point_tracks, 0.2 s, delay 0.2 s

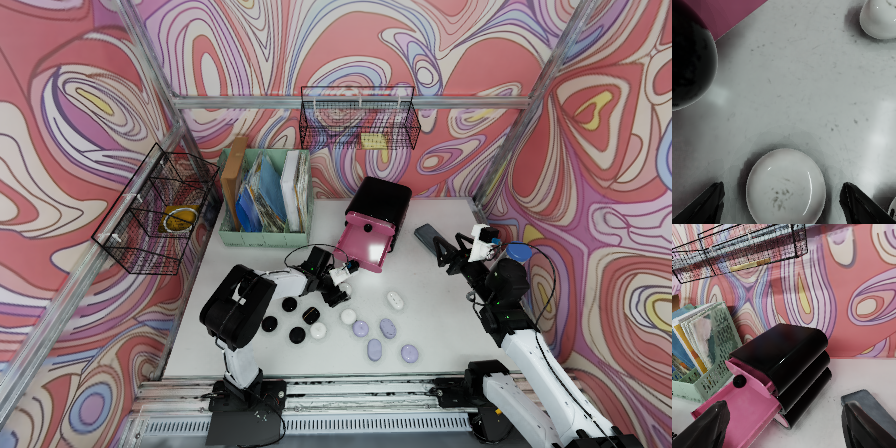R 305 42 744, -33 -70 63, 92 -9 39, 70. L 23 216 934, 59 31 74, 38 71 -60, 73. Camera 881, 0 -64 -77
0: (478.4, 275.9, 0.669)
1: (436.1, 241.4, 0.727)
2: (461.5, 237.7, 0.762)
10: (320.3, 282.3, 0.844)
11: (348.2, 299.9, 0.906)
12: (337.4, 276.6, 0.962)

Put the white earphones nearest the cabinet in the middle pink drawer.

0: (497.3, 287.4, 0.651)
1: (445.8, 259.9, 0.714)
2: (471.5, 246.9, 0.743)
10: (321.3, 284.6, 0.851)
11: (346.3, 297.2, 0.924)
12: (339.8, 283.7, 0.957)
